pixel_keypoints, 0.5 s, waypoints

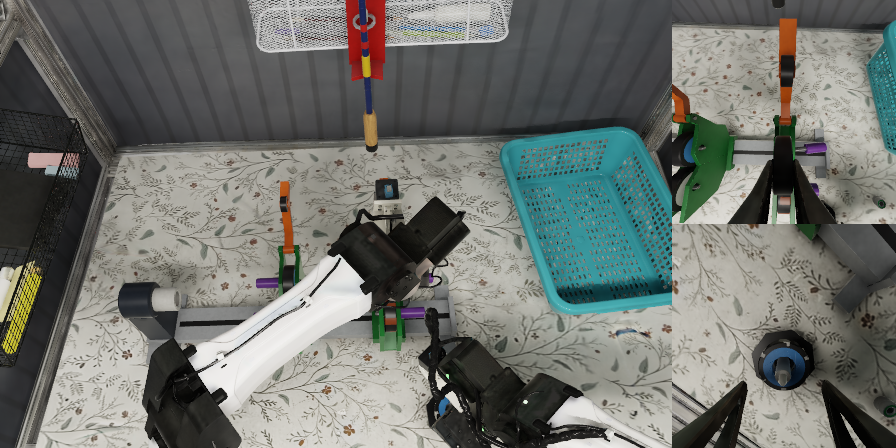R 195 292 833, -12 33 93, 74 -60 31, 77. L 77 52 821, 4 -5 100, 100 -4 -4, 18. Camera 924, -7 -53 -85

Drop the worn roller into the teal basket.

R652785533598815529641748530 L556566500562551500539552500
